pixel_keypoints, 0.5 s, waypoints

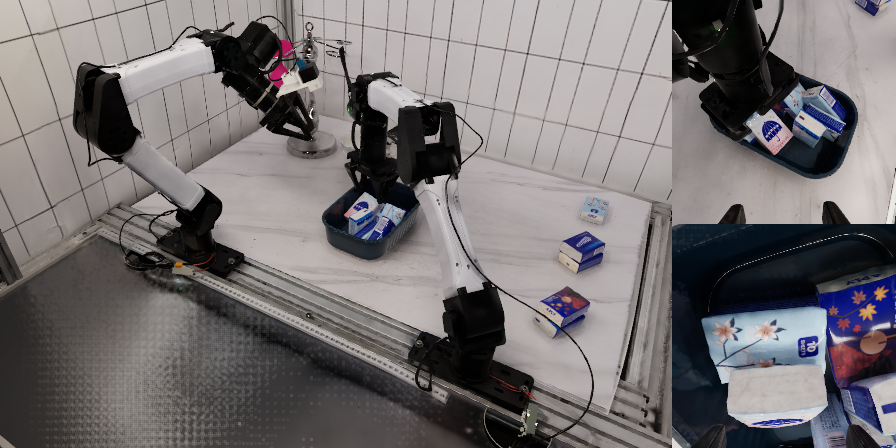R 79 -72 1173, -2 84 54, 65 42 -63, 62. L -60 -193 1057, 75 58 32, -11 59 -80, 42. Camera 718, 1 -80 -59

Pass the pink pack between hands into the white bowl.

R539388503524447506546468513 L425303500469372498473350502
